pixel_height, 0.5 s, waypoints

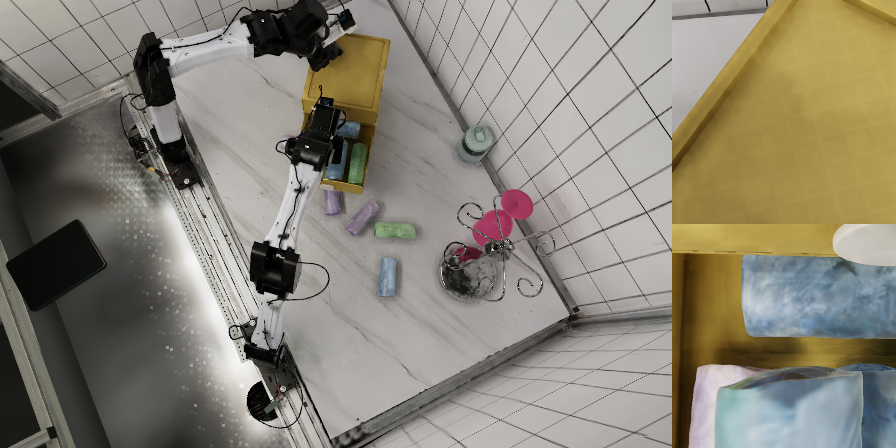R -32 1224 490, 5 90 44, 99 2 -14, 28. L 4 1155 707, 64 73 26, 38 0 -93, 0. Camera 1391, 0 97 23, 100 0 0

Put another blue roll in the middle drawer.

R326152134495506499485 L336054228499499504500
